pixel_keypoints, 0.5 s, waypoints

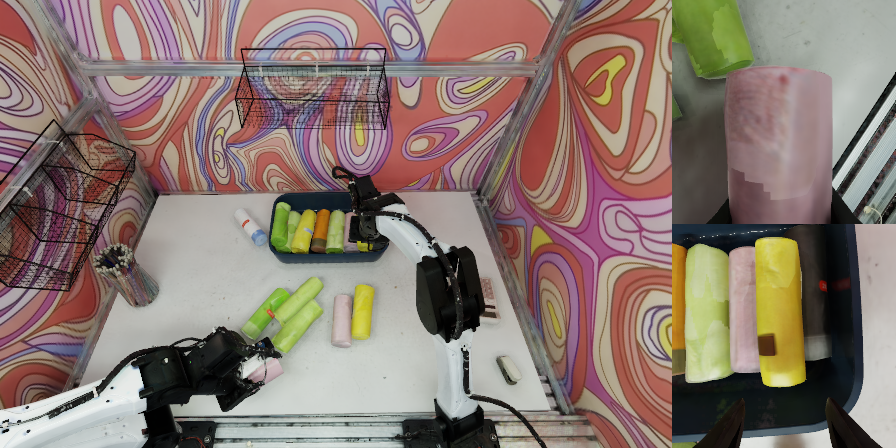R 87 36 973, 0 27 96, 100 7 -2, 58. L -191 349 774, 36 41 84, 55 63 -55, 42. Camera 885, 0 -63 -77

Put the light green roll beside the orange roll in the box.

R520576345503576371536601353 L401601558434611575428607542
